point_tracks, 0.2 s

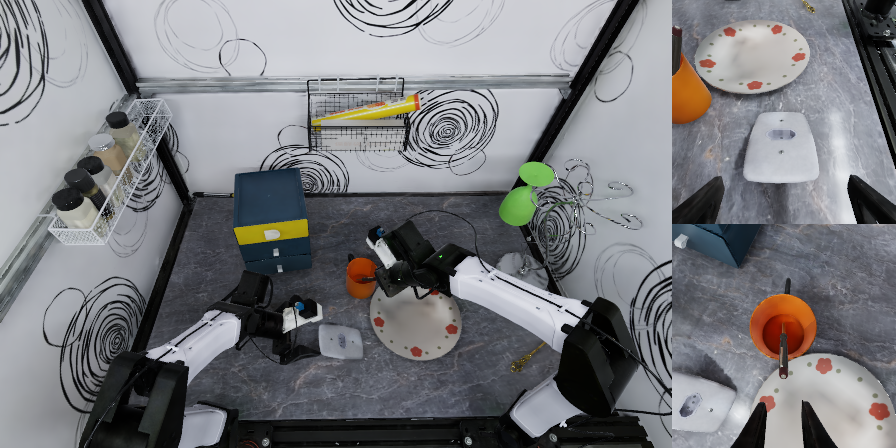R 116 127 840, -30 21 93, 83 -43 36, 27. L -53 255 808, 82 32 48, 9 75 -66, 92. Camera 886, 1 -64 -77
0: (408.5, 272.5, 0.728)
1: (376.5, 281.1, 0.831)
2: (391.5, 271.8, 0.848)
10: (266.2, 324.2, 0.750)
11: (314.5, 357.7, 0.771)
12: (312.2, 311.5, 0.844)

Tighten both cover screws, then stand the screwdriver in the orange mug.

done
